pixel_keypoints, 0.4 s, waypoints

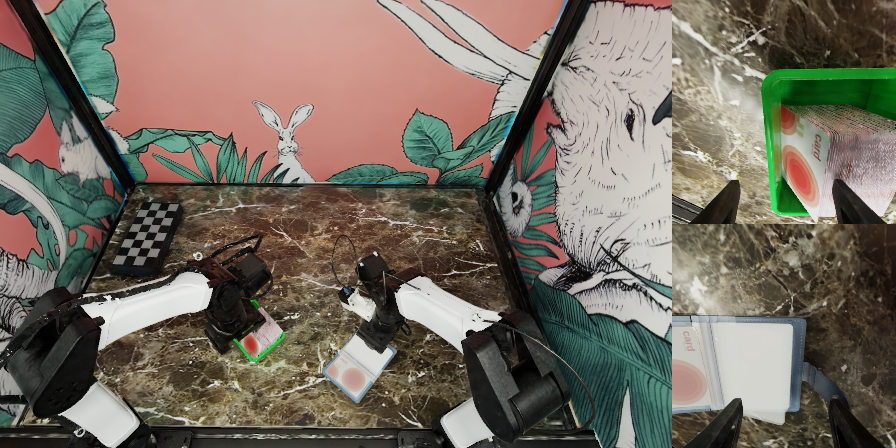R 97 252 863, -7 58 81, 63 -61 48, 61. L -211 254 845, 0 64 77, 73 -52 44, 65. Camera 881, 1 -63 -77

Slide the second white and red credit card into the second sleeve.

R551634497530686494551642499 L395632499423649501389689497
